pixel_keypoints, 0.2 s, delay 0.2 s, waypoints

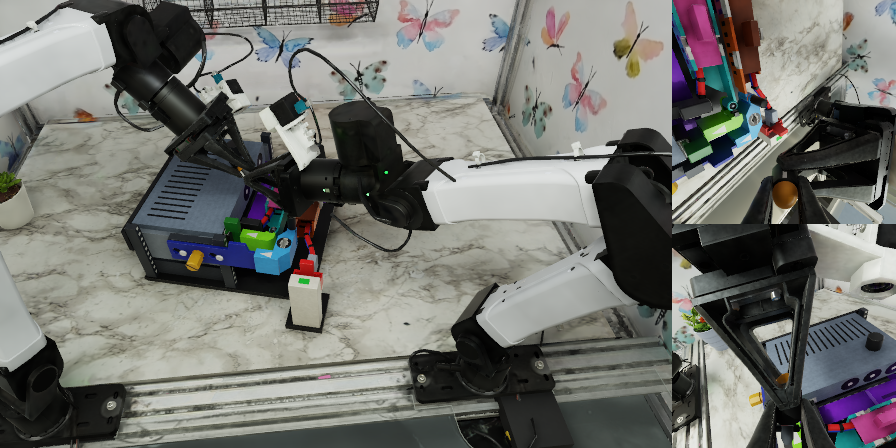R -112 -66 686, -90 -8 43, 41 -50 76, 19. L -134 -82 685, 66 62 41, 71 -35 -61, 19. Camera 685, -1 -69 -72

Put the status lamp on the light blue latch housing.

R497435500412441493430419506 L338321500410407507402417490
